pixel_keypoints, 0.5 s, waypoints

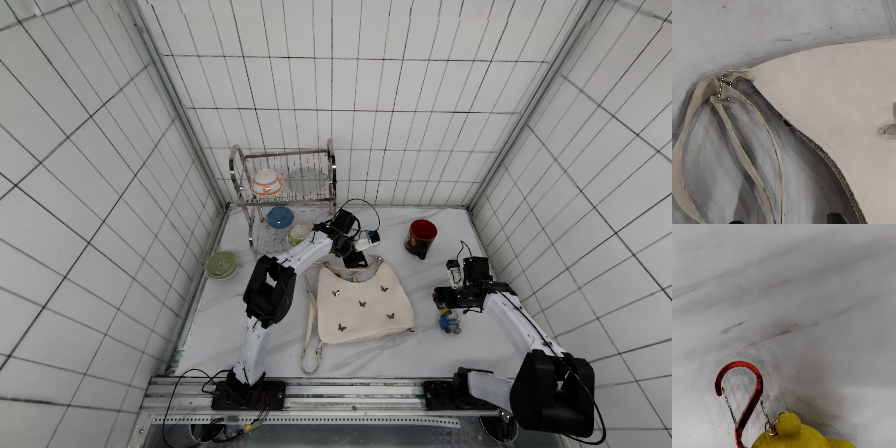R 379 250 870, -4 33 94, 100 -4 6, 87. L 96 131 931, 61 45 65, 23 69 -69, 32. Camera 900, 1 -63 -77

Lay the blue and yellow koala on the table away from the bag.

R645586403607596415640592416 L497526406521561405516539419
